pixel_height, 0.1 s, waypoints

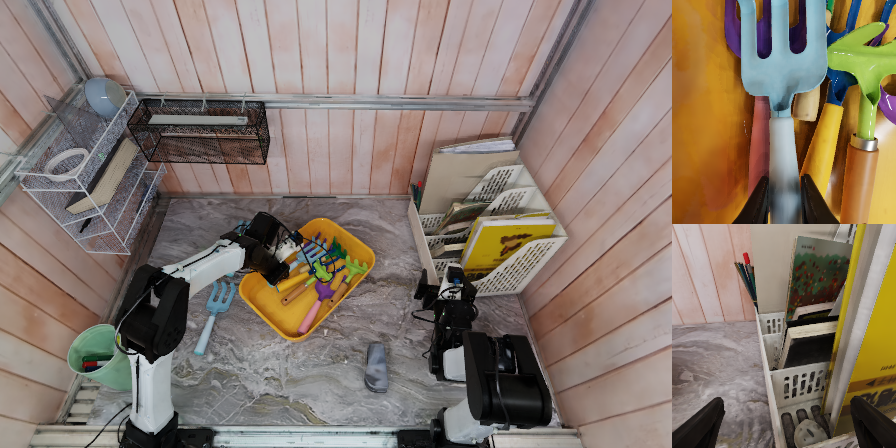R 274 806 449, 15 15 98, 99 -1 -15, 89. L -156 887 506, 29 92 25, 68 -1 -73, 22. Camera 933, 0 79 61, 100 0 0

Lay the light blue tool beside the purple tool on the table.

R443276126 L274258125502500500478
